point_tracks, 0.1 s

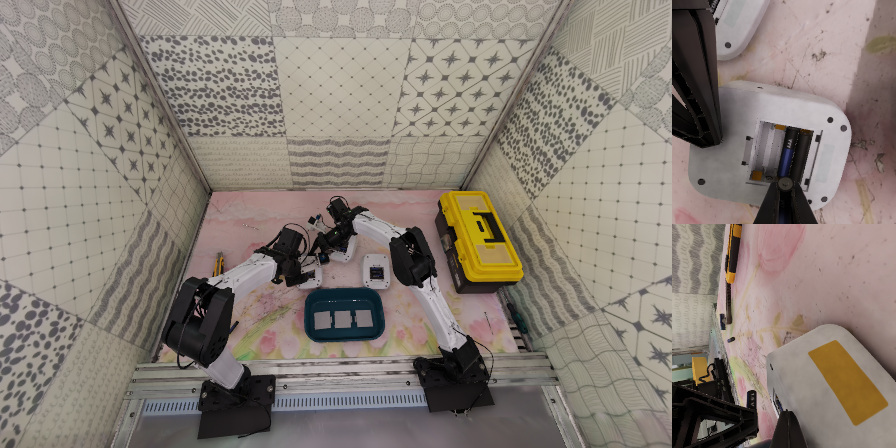R -87 111 967, -77 60 21, 39 18 90, 0. L -111 163 921, 25 29 92, 26 90 -35, 9. Camera 902, 2 -61 -80
0: (337.5, 235.4, 0.941)
1: (310.1, 255.1, 0.958)
2: (312.7, 255.5, 0.976)
10: (288.8, 267.0, 0.810)
11: (304.2, 276.3, 0.916)
12: (302.3, 268.0, 0.926)

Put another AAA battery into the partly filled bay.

0: (337.9, 236.4, 0.946)
1: (311.0, 256.1, 0.965)
2: (313.7, 256.5, 0.983)
10: (292.4, 263.8, 0.816)
11: (309.2, 269.9, 0.924)
12: (309.0, 264.0, 0.929)
